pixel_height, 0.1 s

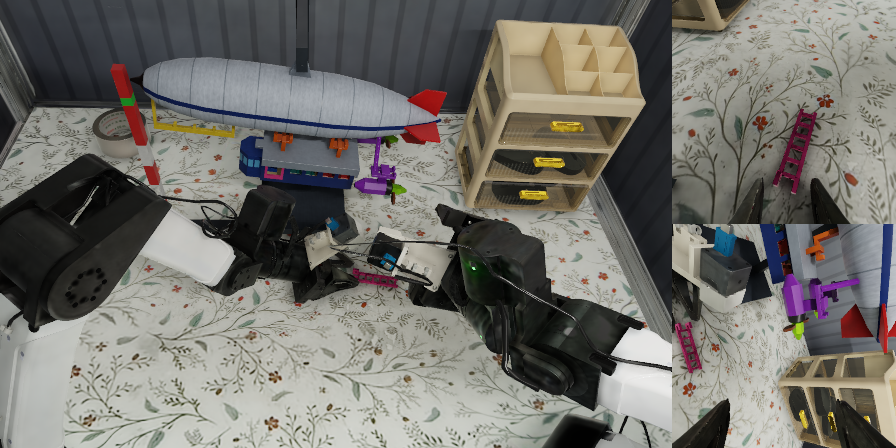R 151 513 397, -22 40 89, 30 -84 45, 72. L 53 679 449, 85 50 18, 20 3 -98, 32. Camera 696, 4 78 63, 100 -5 0

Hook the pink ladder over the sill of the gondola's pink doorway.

R433237183500500500499 L351274014500500500500
